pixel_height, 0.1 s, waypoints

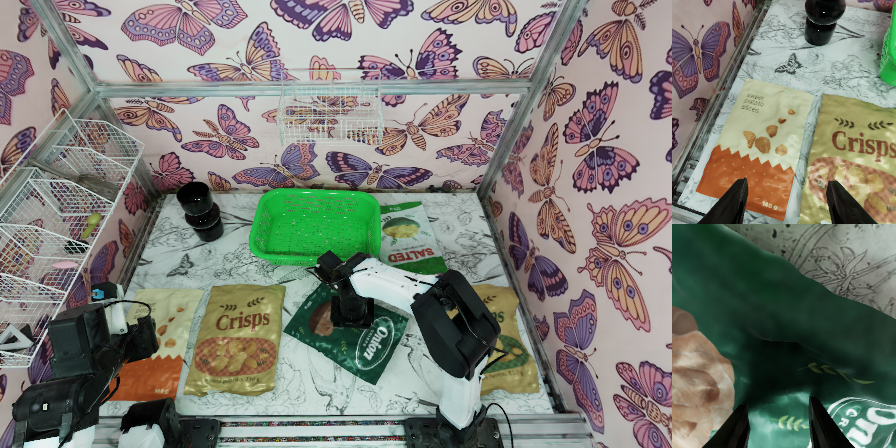R 38 846 350, 2 100 -4, 100 -3 -6, 43. L -401 664 270, -19 70 69, 96 0 27, 55. Camera 895, 0 78 63, 100 0 0

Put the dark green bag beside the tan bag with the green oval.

R359322053502446503499 L136328230500500500499
